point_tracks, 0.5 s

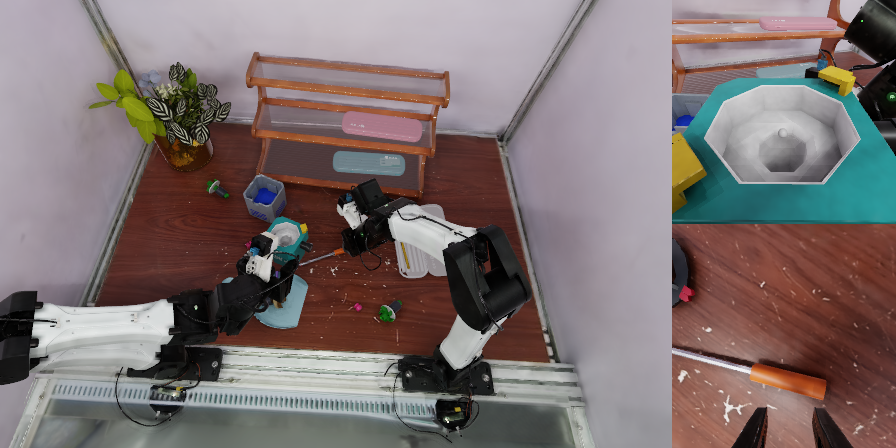R 40 55 941, -35 31 89, 85 -30 44, 28. L -113 65 781, 43 -59 69, 90 36 -26, 58. Camera 883, 2 -51 -86
0: (371.8, 231.9, 0.834)
1: (343.7, 248.4, 0.930)
2: (359.1, 242.3, 0.951)
10: (249.7, 295.3, 0.699)
11: (298.9, 261.7, 0.771)
12: (267.3, 247.9, 0.791)

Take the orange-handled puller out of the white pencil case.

0: (380.8, 222.3, 0.842)
1: (349.6, 251.9, 0.912)
2: (351.6, 236.5, 0.941)
10: (249.9, 295.3, 0.699)
11: (291.1, 258.8, 0.778)
12: (276.2, 252.1, 0.787)
